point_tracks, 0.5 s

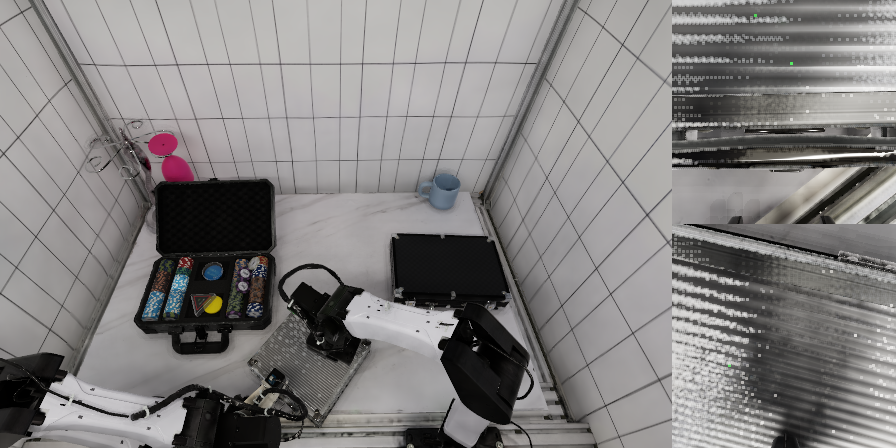R -10 291 807, -7 60 80, 91 37 -20, 0. L -151 413 768, 26 29 92, 81 46 -37, 34. Camera 881, -1 -65 -76
0: (335.2, 334.1, 0.711)
1: (327.5, 350.7, 0.809)
2: (335.5, 354.6, 0.805)
10: (236.6, 429.7, 0.657)
11: (275.0, 424.5, 0.758)
12: (256.6, 407.9, 0.778)

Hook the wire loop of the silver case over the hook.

0: (338.1, 340.8, 0.726)
1: (334.0, 359.5, 0.821)
2: (342.0, 363.1, 0.816)
10: (246.3, 422.0, 0.671)
11: (283.6, 417.5, 0.771)
12: (265.4, 401.8, 0.792)
